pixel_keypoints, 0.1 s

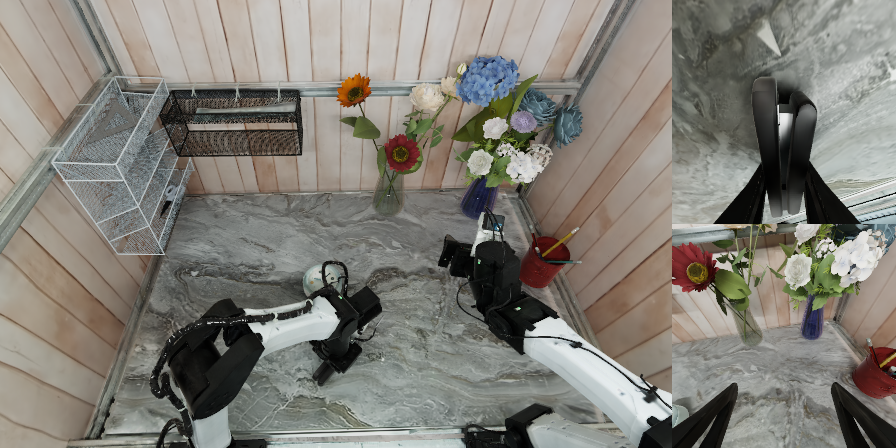R 295 41 813, 9 -51 85, 99 14 -2, 94. L -2 315 854, -1 64 77, 76 50 -41, 33. Camera 883, -1 -64 -77

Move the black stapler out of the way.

R646579500 L494663482500700490493692474
